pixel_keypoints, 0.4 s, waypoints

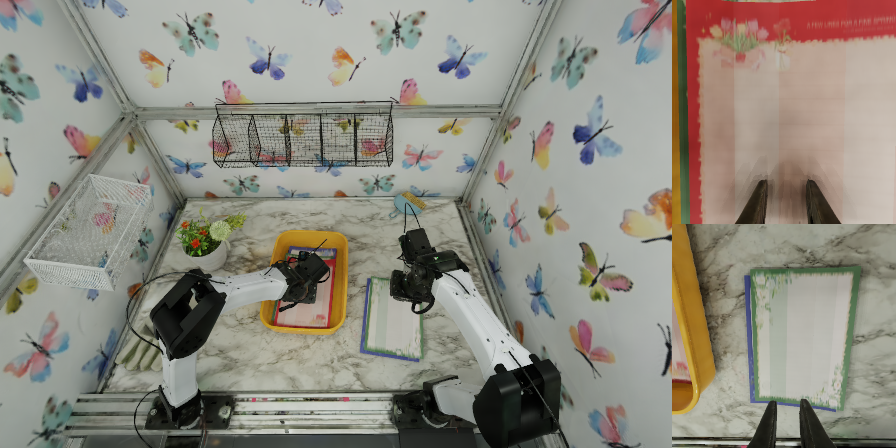R 175 184 801, -10 42 90, 98 19 2, 19. L -107 213 945, -3 27 96, 99 11 0, 30. Camera 901, -1 -63 -77

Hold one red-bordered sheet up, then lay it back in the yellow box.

R581587500557601500574606500 L468599501489607499453600500
